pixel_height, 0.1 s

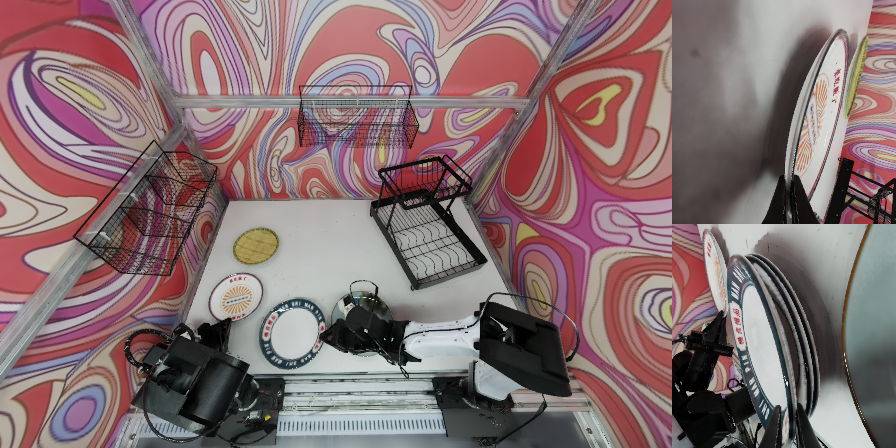R -36 740 181, -80 59 13, 57 81 -12, 13. L -343 770 232, 12 54 83, 5 -84 54, 4. Camera 794, 0 77 63, 100 0 0

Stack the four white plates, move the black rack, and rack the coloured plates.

R334338064499500496499 L225320040501500501496
